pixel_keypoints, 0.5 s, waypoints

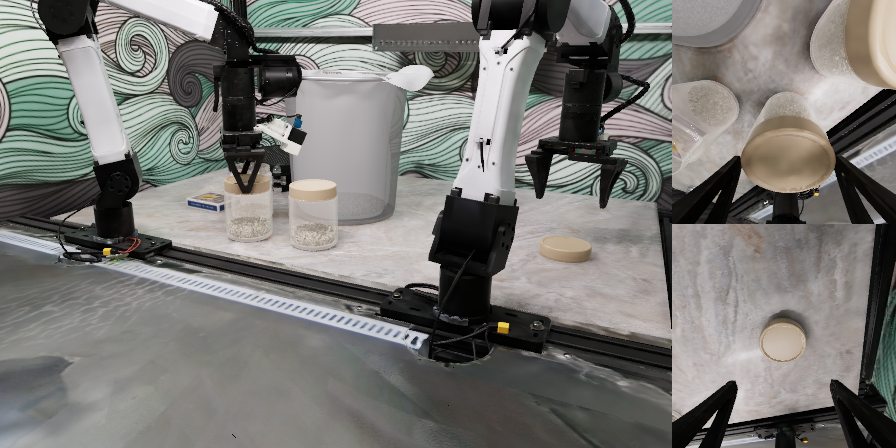R 379 -46 899, 0 96 28, 74 18 -64, 93. L -166 -79 989, 0 95 30, 25 29 -92, 92. Camera 324, 0 -96 -30

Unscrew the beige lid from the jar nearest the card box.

R742345500698450502772465498 L406330501414443498409423503
